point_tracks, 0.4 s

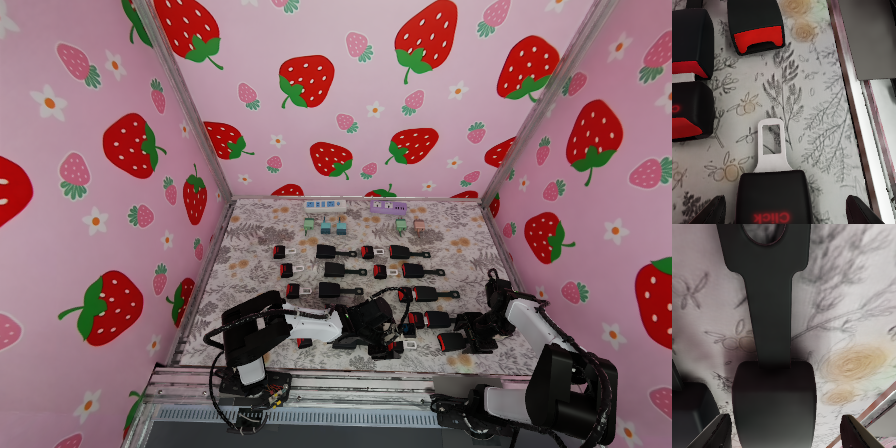R 379 350 818, -29 65 71, 11 75 -65, 64. L 178 354 807, 72 49 49, -10 77 -63, 70. Camera 903, -1 -63 -78
0: (489.3, 324.8, 0.733)
1: (456.5, 326.3, 0.845)
2: (467.9, 355.0, 0.791)
10: (369.4, 331.2, 0.748)
11: (396.5, 359.9, 0.779)
12: (395.5, 328.0, 0.835)

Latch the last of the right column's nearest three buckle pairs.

0: (487.2, 325.4, 0.746)
1: (455.4, 326.0, 0.860)
2: (466.4, 354.4, 0.806)
10: (369.1, 332.9, 0.768)
11: (396.1, 358.9, 0.802)
12: (393.4, 328.1, 0.858)
